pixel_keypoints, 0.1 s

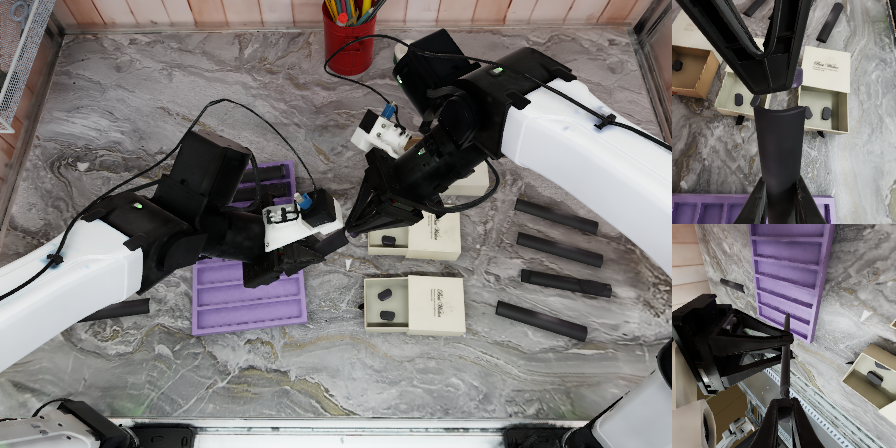R 26 -1 567, -64 53 55, 72 19 66, 11. L -30 35 615, 74 19 65, 14 90 -42, 20. Camera 693, -1 -40 -92

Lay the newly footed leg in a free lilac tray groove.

R595417503514502509525508496 L397516500478550507476529493
